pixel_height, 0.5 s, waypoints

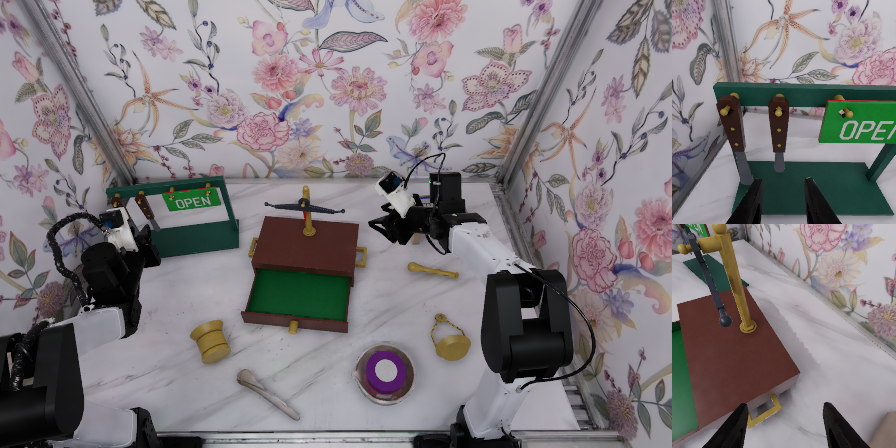R 100 687 598, -69 50 53, 59 -5 81, 53. L -437 685 555, -16 15 98, 99 -4 16, 30. Camera 865, 0 77 64, 100 0 0

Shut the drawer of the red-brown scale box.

R377232129493475489508 L155256165495508501499
